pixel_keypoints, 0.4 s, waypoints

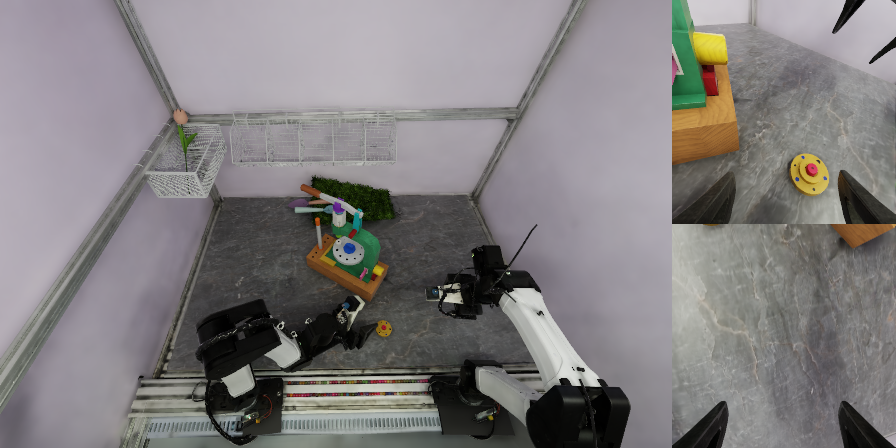R 332 218 802, -21 37 90, 2 -92 39, 76. L 87 278 817, 80 -20 56, 58 50 -65, 71. Camera 888, 0 -63 -78

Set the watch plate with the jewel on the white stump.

R641599497617636498613581500 L504676507545671512525630508
